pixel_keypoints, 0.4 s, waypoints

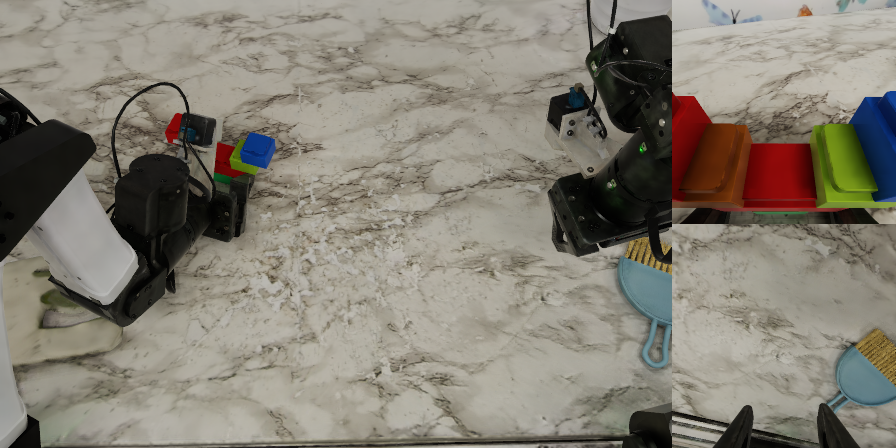R 246 9 662, -5 38 92, 95 -25 16, 48. L -142 -61 833, 28 -52 81, 95 27 -16, 63. Camera 697, 0 -52 -86

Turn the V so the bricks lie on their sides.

R802434500717527501774502500 L344471442415428463359406460
